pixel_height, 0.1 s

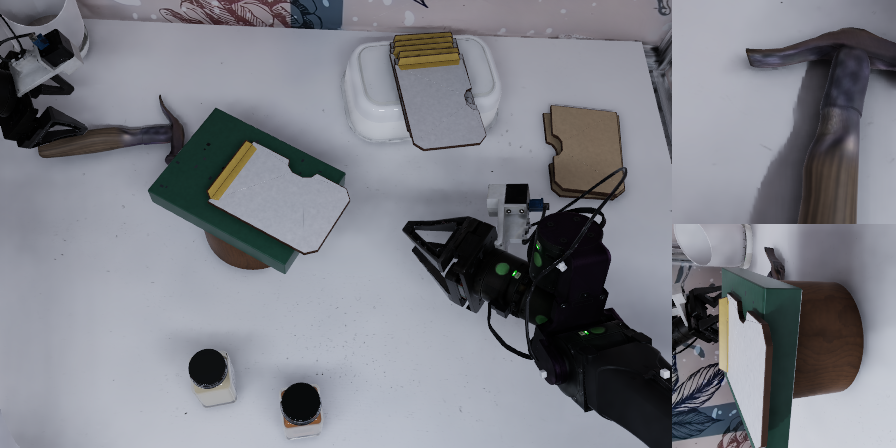R 126 684 329, -75 34 57, 34 93 -12, 43. L -340 753 557, 62 72 31, 40 6 -92, 66. Camera 833, 4 89 45, 100 -4 0

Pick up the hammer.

R406231173502493513499 L076118079493503495499
